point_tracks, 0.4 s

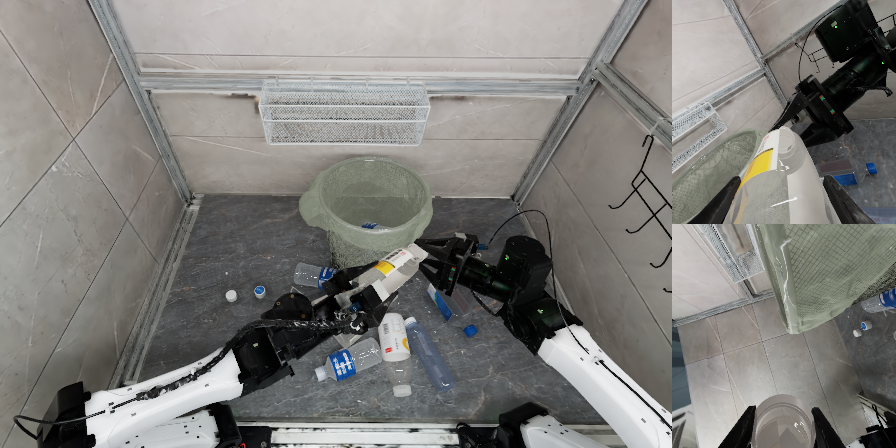R 168 56 690, -82 -34 46, -5 84 54, 39. L 80 101 609, 81 -47 34, 53 84 -11, 56. Camera 874, 1 -65 -76
0: (479.9, 276.3, 0.635)
1: (422.1, 239.9, 0.674)
2: (416.9, 263.2, 0.706)
10: (325.2, 319.2, 0.568)
11: (392.7, 299.4, 0.605)
12: (369.2, 262.6, 0.613)

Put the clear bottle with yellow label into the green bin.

0: (489.1, 272.0, 0.676)
1: (432.5, 245.3, 0.727)
2: (431.4, 252.0, 0.740)
10: (330.2, 295.4, 0.564)
11: (387.7, 262.6, 0.610)
12: (374.6, 247.0, 0.616)
